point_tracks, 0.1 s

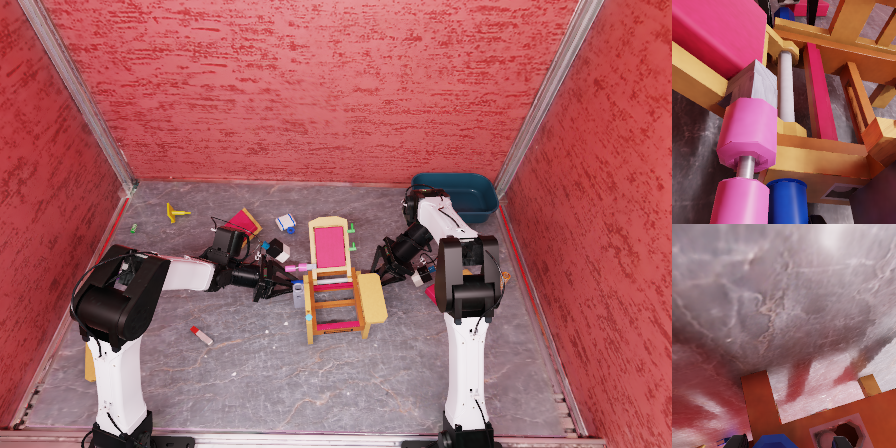R 98 133 945, -60 70 39, 11 56 -82, 35. L -104 146 933, 92 24 30, 11 60 -79, 18. Camera 872, 2 -63 -78
0: (409.0, 245.0, 0.898)
1: (373.9, 270.7, 0.968)
2: (378.4, 285.8, 0.922)
10: (243.7, 274.6, 0.897)
11: (293.1, 290.0, 0.918)
12: (292.9, 278.8, 0.948)

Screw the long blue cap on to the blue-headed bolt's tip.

0: (413.0, 243.4, 0.899)
1: (377.2, 267.7, 0.972)
2: (381.9, 283.8, 0.925)
10: (243.6, 274.6, 0.897)
11: (293.0, 289.0, 0.921)
12: (292.8, 279.7, 0.945)
